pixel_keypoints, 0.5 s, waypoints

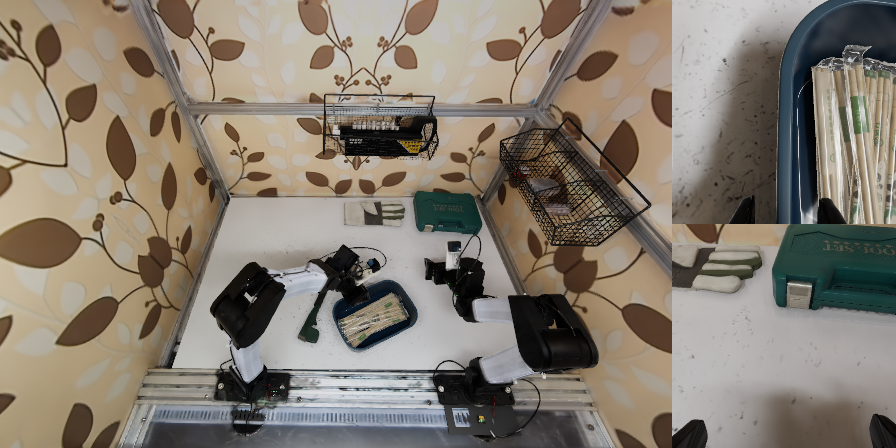R 357 124 945, -7 -42 91, 100 -6 4, 90. L 88 226 897, 58 45 67, 41 55 -73, 34. Camera 883, -1 -64 -77

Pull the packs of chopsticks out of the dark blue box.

R620586500 L507576426533612425520582450
